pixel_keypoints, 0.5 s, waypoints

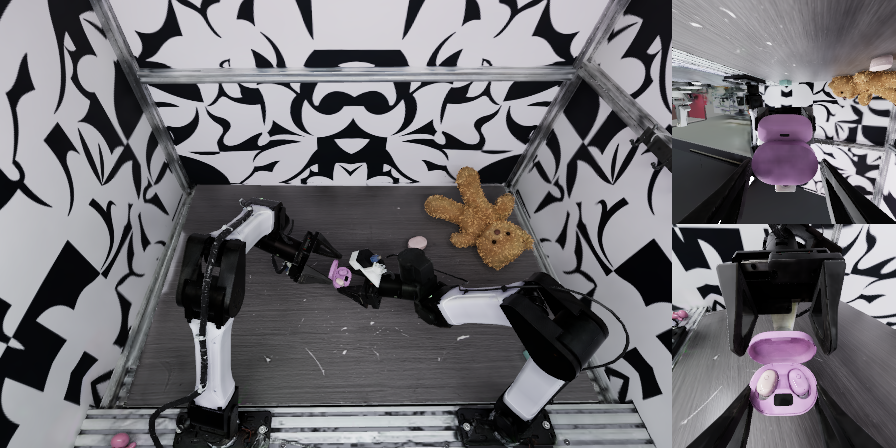R 25 137 844, -91 -4 42, 31 -74 60, 58. L -10 104 822, 91 41 4, 31 -74 60, 73. Camera 879, 1 -62 -78

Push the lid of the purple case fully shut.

R558592500505602503515566497 L448536501500546501487589506
